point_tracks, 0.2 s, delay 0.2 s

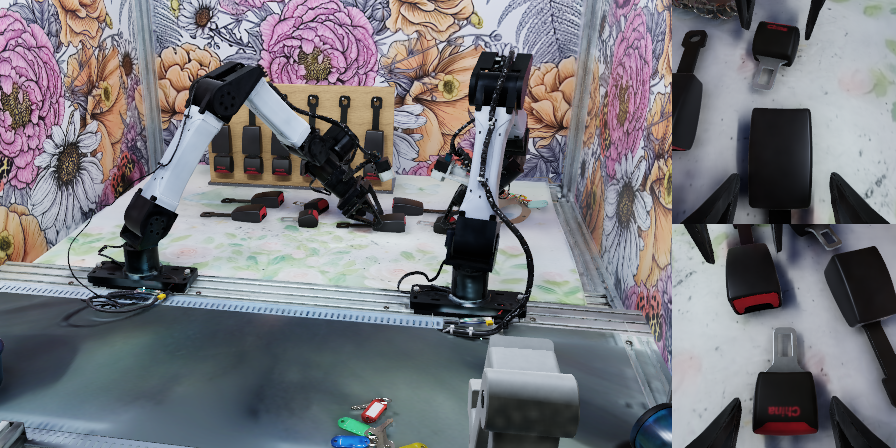R 256 -17 1517, -63 60 50, 34 -37 87, 65. L 93 -18 1531, 73 66 16, -13 37 -92, 65. Camera 595, 0 -93 -38
0: (489.4, 183.0, 1.458)
1: (446.1, 223.6, 1.480)
2: (453.3, 210.0, 1.554)
10: (338.1, 180.8, 1.511)
11: (375.6, 223.2, 1.492)
12: (378.4, 209.7, 1.570)

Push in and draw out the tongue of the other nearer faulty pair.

0: (489.0, 189.6, 1.465)
1: (445.8, 229.9, 1.487)
2: (453.1, 216.2, 1.561)
10: (338.5, 185.7, 1.518)
11: (376.0, 227.8, 1.498)
12: (379.0, 213.7, 1.577)
